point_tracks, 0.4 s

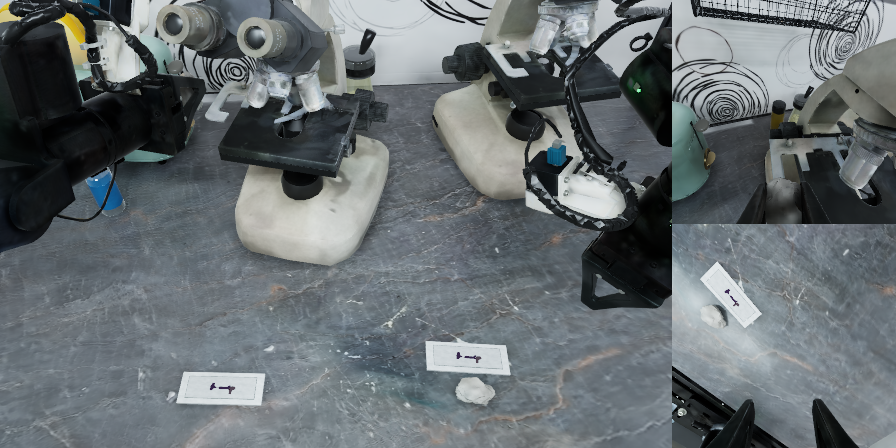R 253 55 494, -11 58 81, 68 -55 49, 45. L -161 -145 561, 41 -52 75, 91 18 -37, 22. Camera 553, -2 -66 -75
0: (687.5, 204.5, 0.397)
1: (589.7, 304.1, 0.478)
2: (619.4, 261.7, 0.510)
10: (101.5, 131.5, 0.470)
11: (201.3, 89.9, 0.553)
12: (169.5, 86.5, 0.568)

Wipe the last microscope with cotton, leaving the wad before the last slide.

0: (687.6, 204.4, 0.397)
1: (589.6, 303.9, 0.478)
2: (619.1, 261.7, 0.510)
10: (74.7, 190.3, 0.434)
11: (172.9, 129.5, 0.520)
12: (143.0, 125.9, 0.530)
